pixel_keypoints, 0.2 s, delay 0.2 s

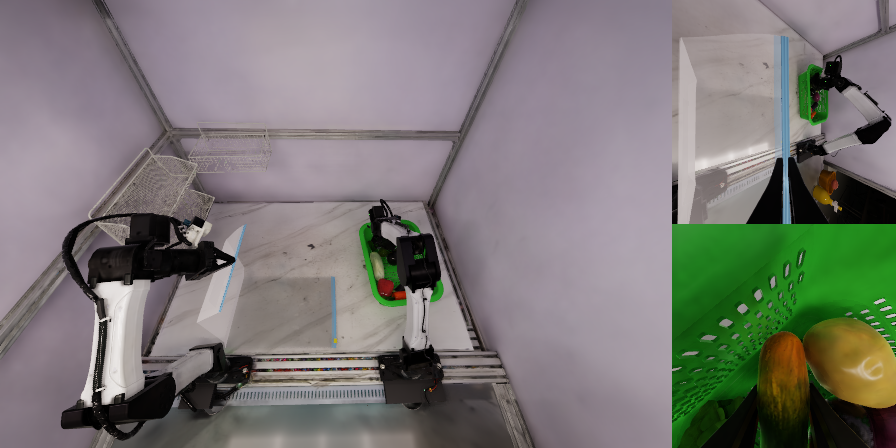R 230 91 1056, 35 33 87, 80 37 -47, 45. L -282 97 635, 58 10 81, 76 -43 -49, 3. Camera 911, 2 -63 -78

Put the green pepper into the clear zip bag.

R547519502546527499557535505 L344557496395553499393557493
